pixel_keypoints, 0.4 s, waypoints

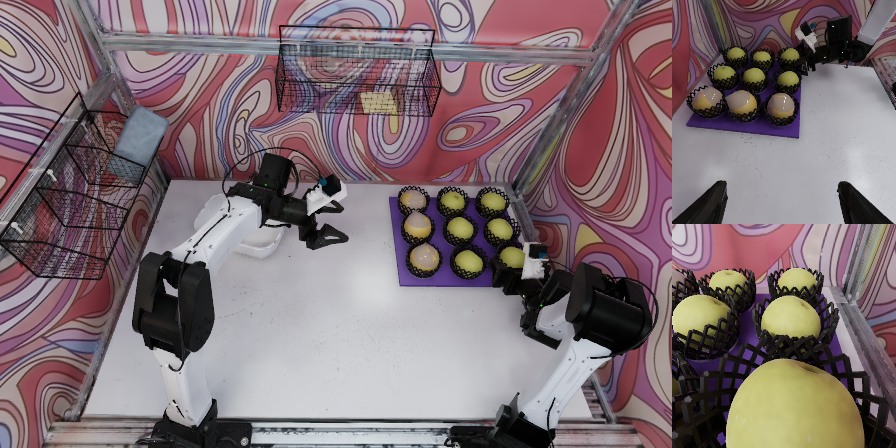R 467 103 1002, -9 -56 82, 100 -2 9, 89. L 9 -2 837, 88 22 42, 11 77 -63, 79. Camera 886, 3 -62 -78

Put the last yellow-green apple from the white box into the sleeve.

R697604505657556507694556502 L454478500506526497501472502
